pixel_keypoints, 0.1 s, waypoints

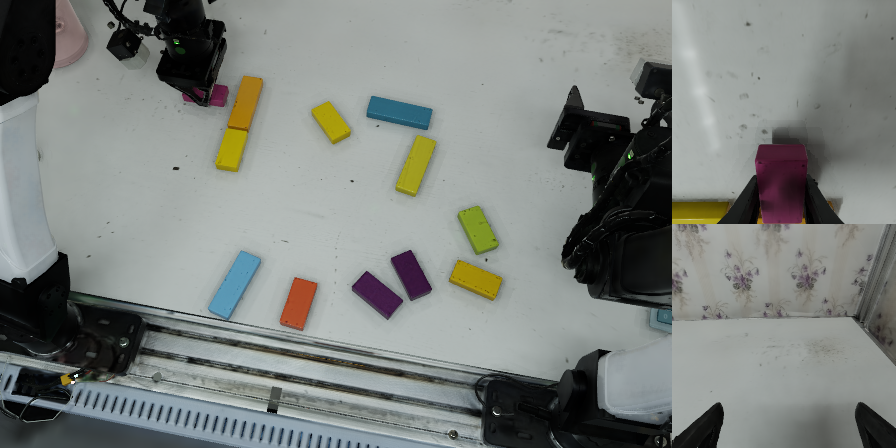R 331 -143 722, 21 -79 58, 98 19 -10, 91. L -186 -190 864, 1 44 90, 20 -88 43, 28. Camera 720, 0 -43 -90

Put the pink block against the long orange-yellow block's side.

R782432500 L357217506379292503372322508
